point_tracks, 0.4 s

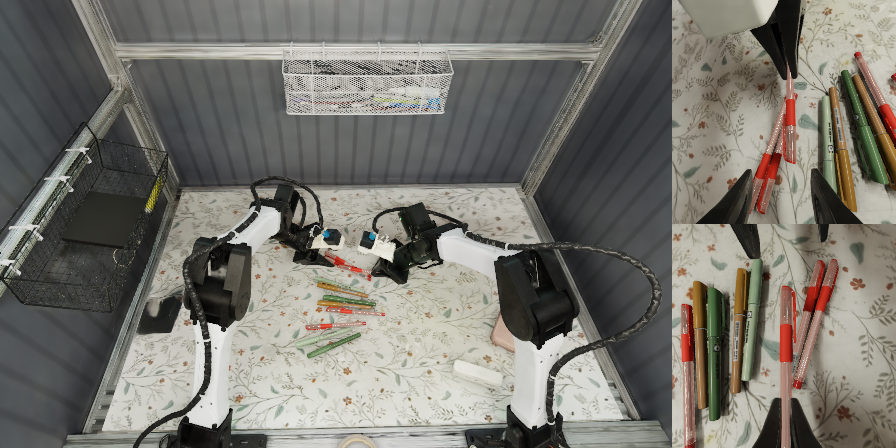R 105 124 974, -60 41 69, 26 -71 65, 8. L -12 83 974, 76 44 48, -24 87 -43, 45. Camera 877, -1 -64 -77
0: (410.4, 255.4, 0.892)
1: (375.3, 275.8, 0.965)
2: (377.4, 267.3, 0.983)
10: (294.0, 236.3, 0.916)
11: (328.2, 267.5, 0.960)
12: (334.3, 244.8, 0.988)

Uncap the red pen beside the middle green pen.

0: (411.3, 250.1, 0.875)
1: (373.5, 268.7, 0.947)
2: (375.1, 261.0, 0.962)
10: (300.0, 239.0, 0.915)
11: (334.1, 269.8, 0.960)
12: (339.7, 246.9, 0.988)
